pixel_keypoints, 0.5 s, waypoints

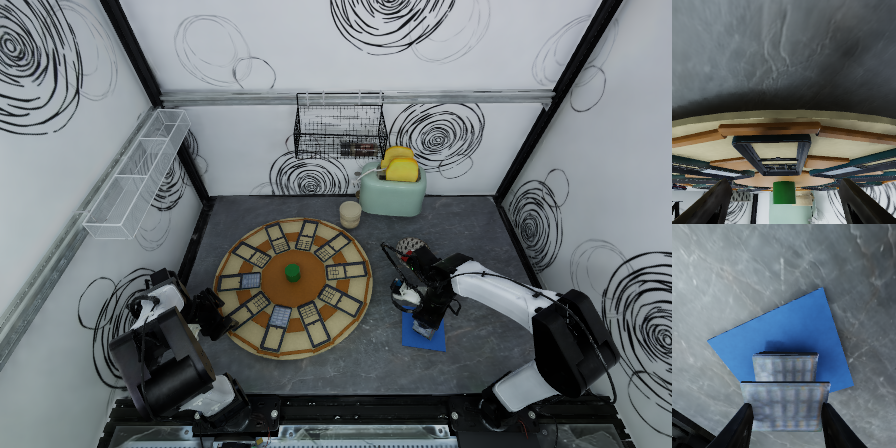R 248 256 847, 1 64 77, 54 -65 53, 51. L -302 252 858, 37 31 87, -65 -58 49, 74. Camera 885, 0 -64 -77

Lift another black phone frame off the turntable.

R600609500586653502594626497 L362637509385621510403661506
